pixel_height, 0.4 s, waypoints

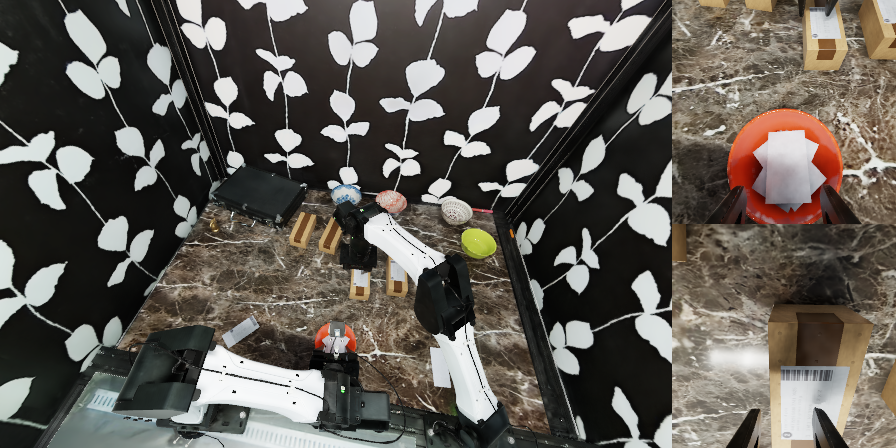R 83 732 430, -1 100 1, 100 1 -9, 32. L 19 699 193, 5 66 75, 100 1 -8, 51. Camera 797, 2 77 64, 100 -3 0

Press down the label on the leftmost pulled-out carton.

R355276036500500500499 L333348098499500500524
